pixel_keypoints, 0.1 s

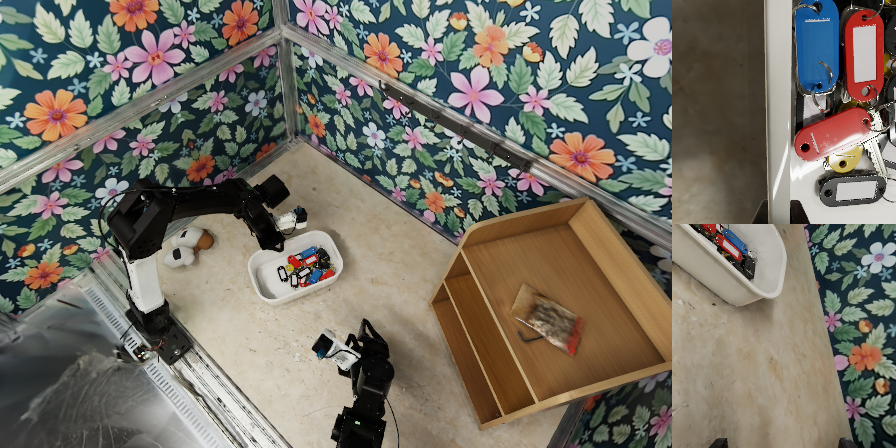R 52 241 878, -6 -56 83, 54 -71 -45, 54. L -161 67 1108, 27 59 76, 40 64 -65, 6. Camera 1010, 0 -56 -83

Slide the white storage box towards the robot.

R516706509502669513509633526 L424503493444553480439533501
